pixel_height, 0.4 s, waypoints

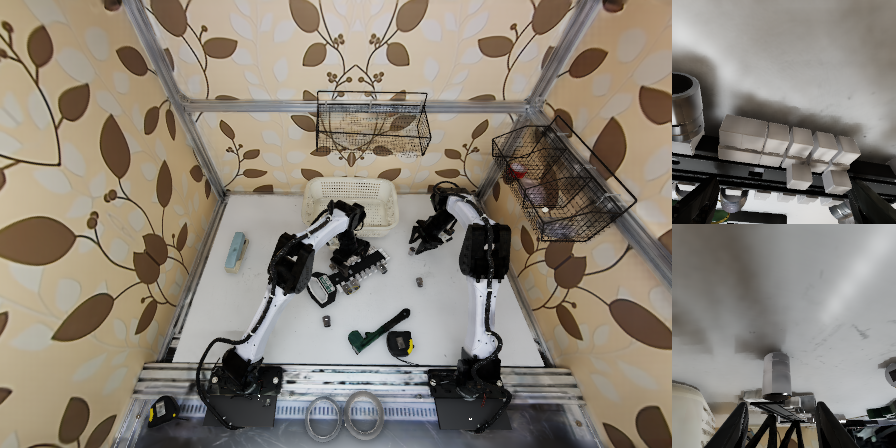R 280 840 563, -44 89 -14, 26 -3 -97, 45. L 55 857 499, 21 95 -23, 68 2 73, 89. Camera 890, -1 78 62, 100 1 0

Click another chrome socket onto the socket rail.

R414247042502500500501 L355269016497502501501
